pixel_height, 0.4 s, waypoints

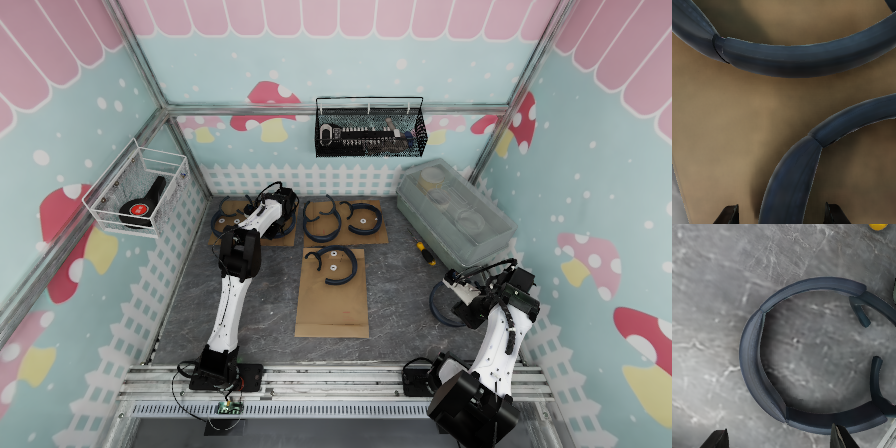R 368 770 319, -12 90 42, 78 -17 60, 47. L -276 884 670, -52 83 20, 35 -1 94, 40. Camera 914, 1 78 63, 100 -1 0

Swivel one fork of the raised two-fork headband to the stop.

R453309110500500500500 L264226077503500500501
